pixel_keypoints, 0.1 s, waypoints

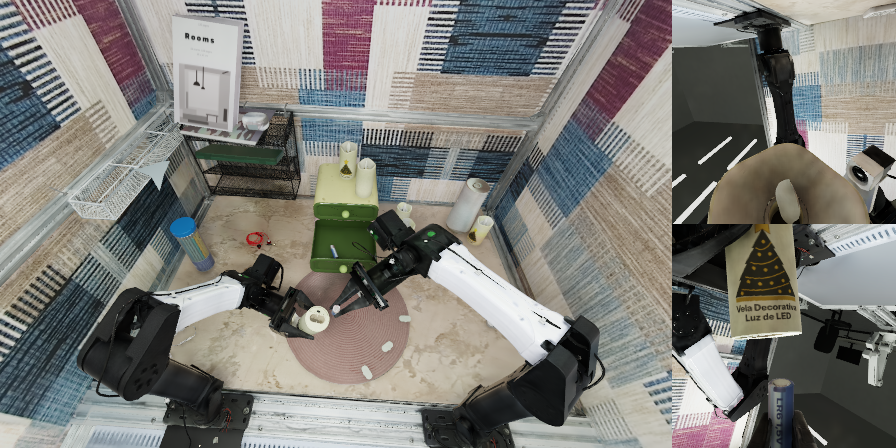R 5 169 564, -81 58 3, 54 77 -33, 13. L -51 235 663, 92 35 -20, 40 -76 51, 52. Camera 817, 1 -66 -75

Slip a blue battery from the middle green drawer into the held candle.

R552578474499623459504637468 L434618499481640484476658515
